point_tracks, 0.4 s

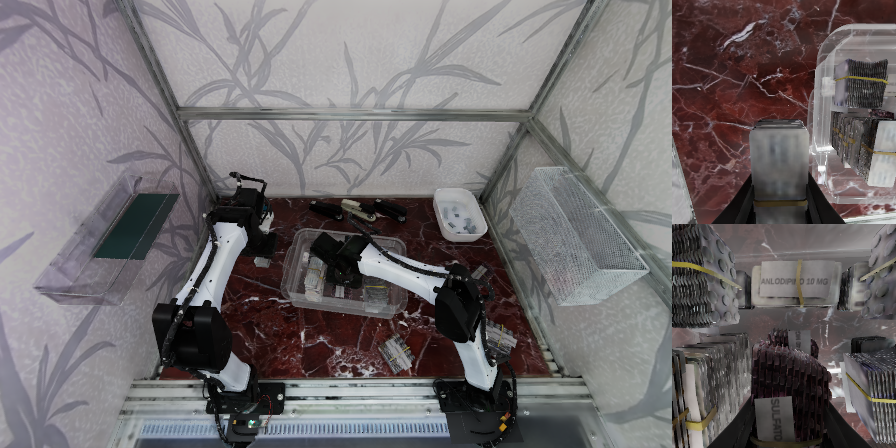R 21 172 879, -4 39 92, 99 16 -2, 44. L -207 81 830, 3 37 93, 99 11 -8, 36. Camera 883, 1 -63 -77
0: (345.6, 270.5, 0.768)
1: (332.7, 278.0, 0.879)
2: (353.0, 281.3, 0.878)
10: (252.8, 238.4, 0.719)
11: (274.7, 252.9, 0.828)
12: (255.9, 250.7, 0.832)

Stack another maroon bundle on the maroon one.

0: (344.9, 274.6, 0.791)
1: (342.1, 282.7, 0.902)
2: (348.4, 283.5, 0.900)
10: (252.8, 238.5, 0.719)
11: (272.4, 252.6, 0.829)
12: (258.1, 251.0, 0.832)
